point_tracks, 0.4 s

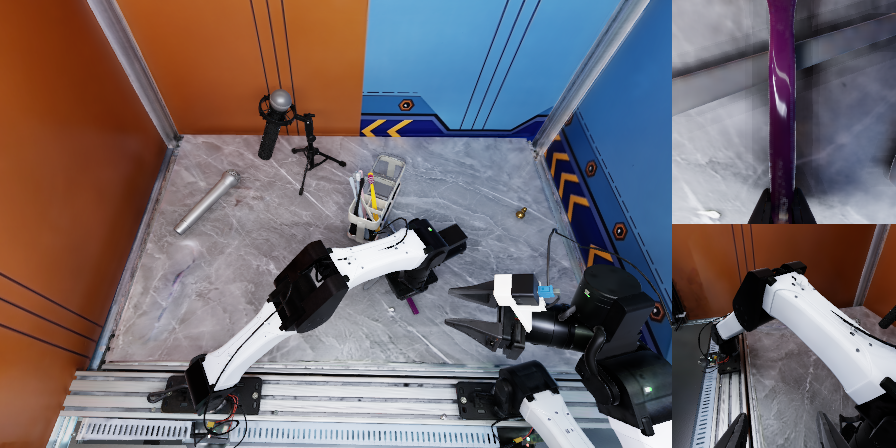R 181 126 546, -94 -12 32, 27 -82 50, 42. L 168 163 880, 1 54 84, 92 -34 21, 11. Camera 849, 0 -53 -85
0: (546.6, 324.2, 0.508)
1: (454.4, 327.6, 0.531)
2: (458.8, 288.9, 0.562)
10: (414.4, 270.0, 0.778)
11: (411.2, 288.9, 0.883)
12: (400.0, 293.8, 0.876)

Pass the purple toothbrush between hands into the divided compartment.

0: (546.7, 324.4, 0.508)
1: (454.4, 327.7, 0.531)
2: (458.9, 289.0, 0.562)
10: (415.6, 259.4, 0.692)
11: (422.2, 275.1, 0.798)
12: (413.4, 278.0, 0.800)
